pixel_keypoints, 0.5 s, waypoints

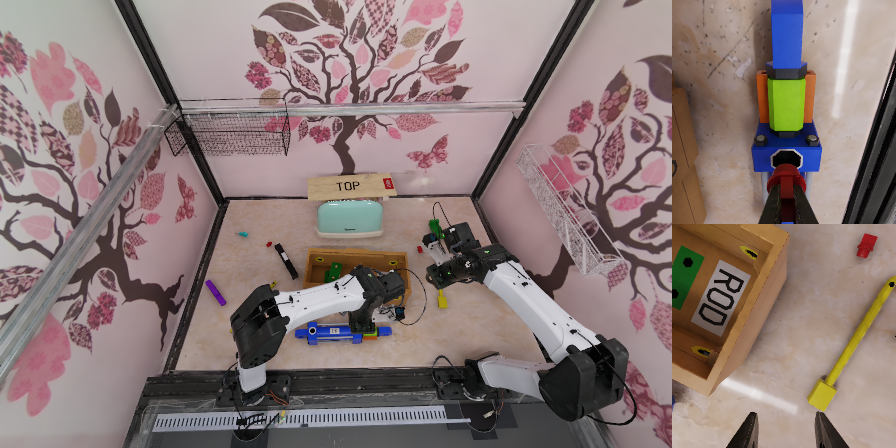R 294 157 812, -15 34 93, 91 -32 26, 36. L 67 290 784, -1 63 78, 3 78 -63, 6. Camera 888, -1 -64 -77

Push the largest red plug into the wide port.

R620567500 L526627509522655511521646504
